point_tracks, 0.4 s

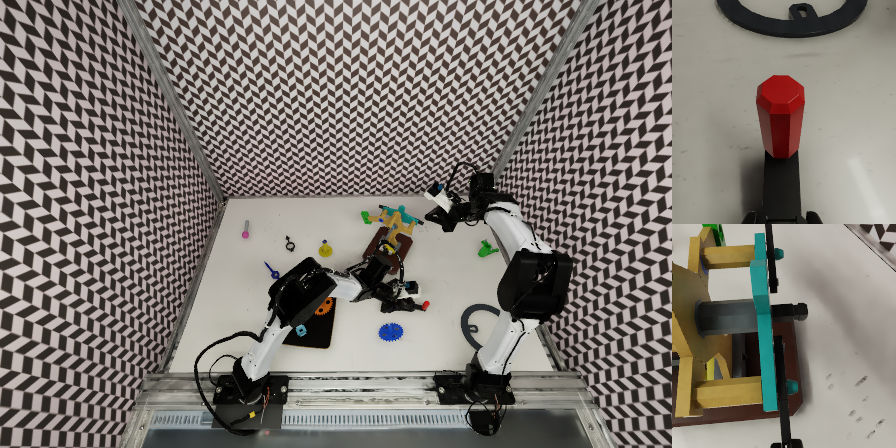R 306 -22 903, -59 10 80, 57 -65 50, 0. L 240 264 887, 86 46 22, -24 75 -61, 22. Camera 881, -2 -63 -78
0: (464.1, 212.4, 0.807)
1: (427.8, 219.1, 0.898)
2: (430.3, 215.3, 0.908)
10: (379.7, 290.7, 0.861)
11: (409.8, 311.8, 0.874)
12: (410.8, 299.8, 0.900)

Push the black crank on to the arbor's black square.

0: (462.5, 212.7, 0.803)
1: (423.5, 221.3, 0.885)
2: (430.2, 211.0, 0.911)
10: (379.2, 284.2, 0.835)
11: (410.4, 302.9, 0.856)
12: (410.9, 297.0, 0.868)
